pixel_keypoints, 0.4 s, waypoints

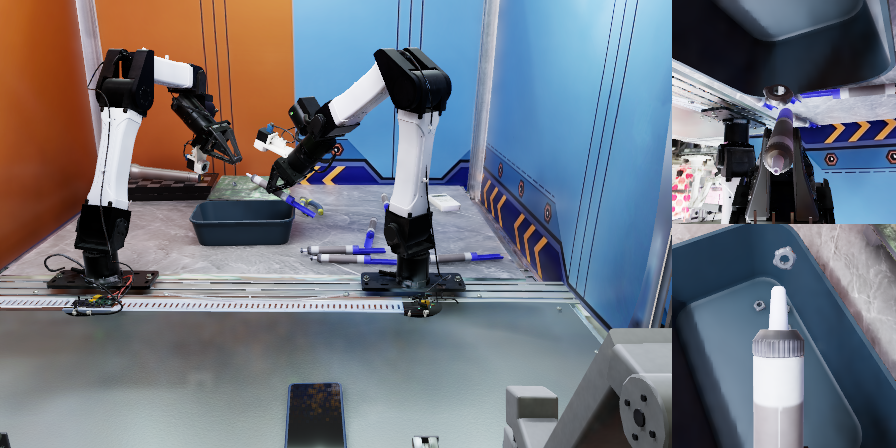R -148 -88 1292, -66 55 52, 39 -33 86, 18. L -247 -160 1317, 69 73 -7, 42 -31 85, 24. Camera 491, 0 -94 -34

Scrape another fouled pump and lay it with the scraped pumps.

R473407500441458506445456494 L362348502396401496391403511
